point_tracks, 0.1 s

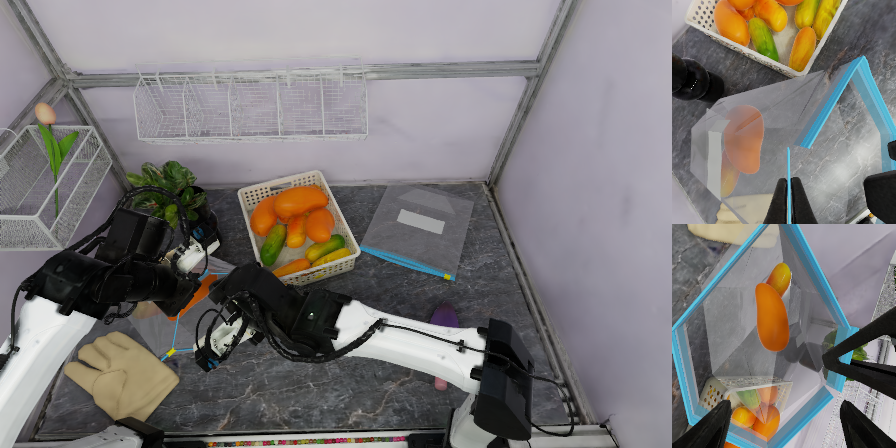R -195 142 696, -69 -1 72, -47 -76 -45, 81. L -264 112 705, 21 18 96, 75 60 -28, 1. Camera 875, -1 -63 -77
0: (265.8, 313.0, 0.609)
1: (245.3, 319.3, 0.719)
2: (212.2, 282.4, 0.673)
10: (148.7, 282.1, 0.590)
11: (196.9, 287.9, 0.702)
12: (189.4, 280.6, 0.708)

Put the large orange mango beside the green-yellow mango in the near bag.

0: (290.7, 306.2, 0.572)
1: (268.6, 314.7, 0.684)
2: (238.4, 270.8, 0.646)
10: (143.9, 277.5, 0.589)
11: (194.3, 285.2, 0.700)
12: (187.3, 278.5, 0.706)
